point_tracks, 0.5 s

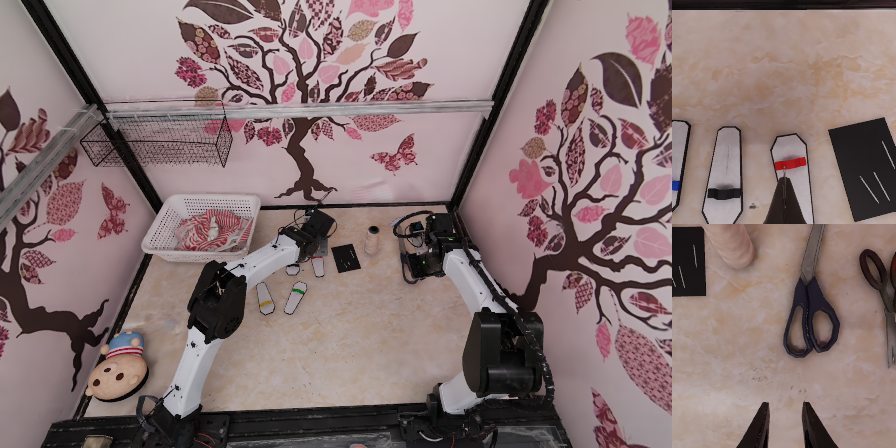R 235 127 894, -9 30 95, 97 -17 14, 26. L -76 70 1012, -1 6 100, 100 -2 1, 0. Camera 894, 0 -66 -75
0: (433.6, 260.5, 0.780)
1: (410.0, 269.7, 0.891)
2: (424.8, 266.6, 0.897)
10: (309.9, 245.8, 0.893)
11: (315.8, 245.4, 1.012)
12: (309.7, 245.5, 1.012)

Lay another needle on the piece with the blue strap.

0: (433.6, 260.5, 0.780)
1: (410.0, 269.7, 0.890)
2: (425.0, 266.6, 0.897)
10: (290.1, 245.6, 0.897)
11: (294.4, 244.3, 1.018)
12: (288.4, 245.4, 1.015)
